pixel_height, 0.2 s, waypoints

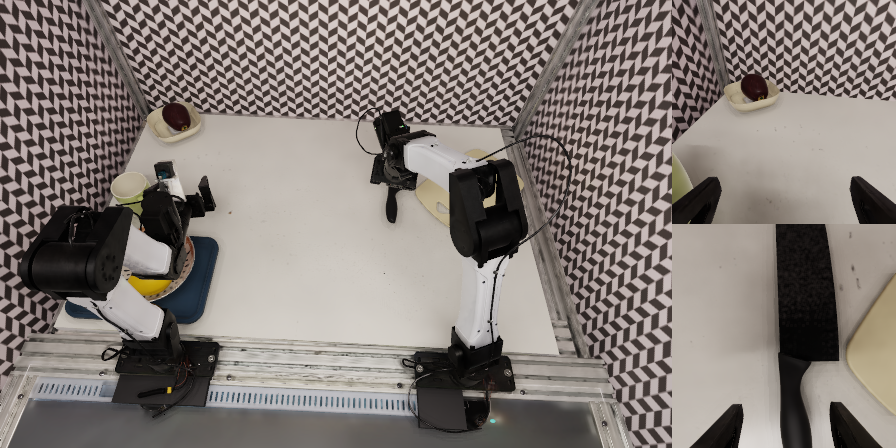R 167 767 637, 9 90 43, 98 0 -20, 58. L -337 722 580, -10 18 98, 99 -3 11, 88. Camera 844, 2 84 55, 100 -3 0

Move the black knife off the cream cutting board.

R393183073496502500501
